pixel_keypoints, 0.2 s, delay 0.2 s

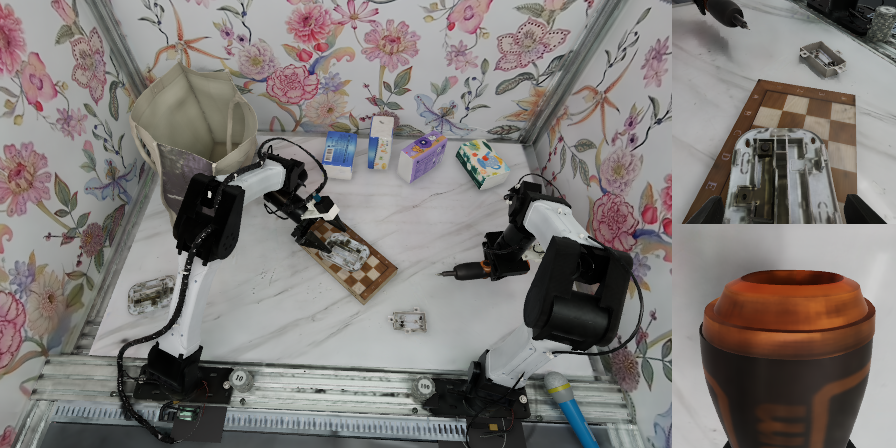R 371 107 900, -1 55 83, 11 83 -55, 40. L -5 35 917, 78 62 10, -51 71 -48, 68. Camera 859, 0 -55 -83

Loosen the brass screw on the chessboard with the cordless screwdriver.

R677527495656559484658571509 L459475500488544498508500502
